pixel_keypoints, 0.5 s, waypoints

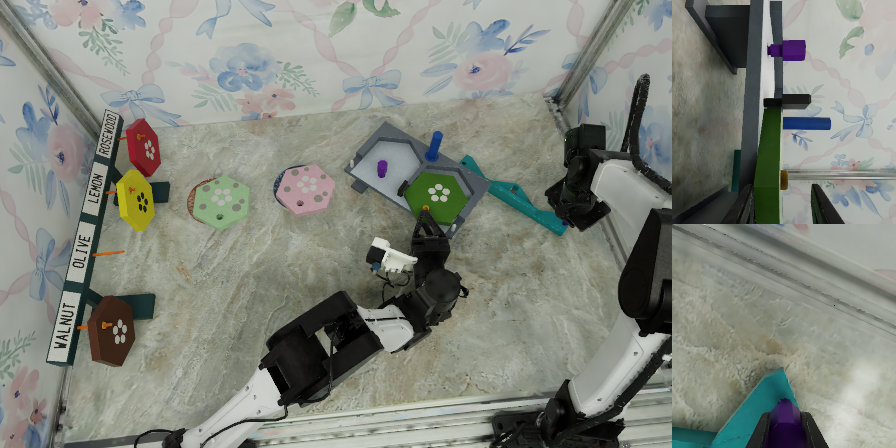R 490 -19 900, 38 28 88, 49 75 -45, 19. L 171 -6 854, -1 -88 47, -3 -47 -88, 36. Camera 853, -2 -47 -88

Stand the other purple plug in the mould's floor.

R744450484735473482741484492 L604587504604492503598511503
